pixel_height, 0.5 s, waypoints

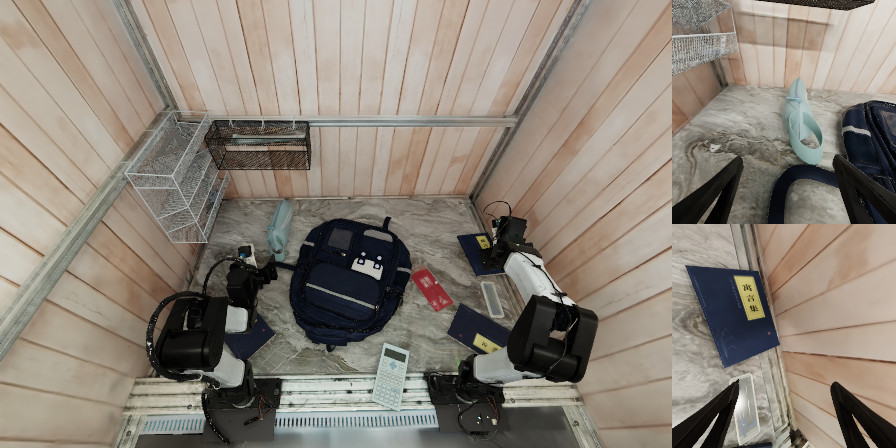R 545 744 462, 58 72 37, 81 -56 -18, 93. L -263 789 492, 0 25 97, 100 -7 2, 93. Camera 888, 0 78 63, 100 0 0

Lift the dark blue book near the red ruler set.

R521256139506426456500 L259258099
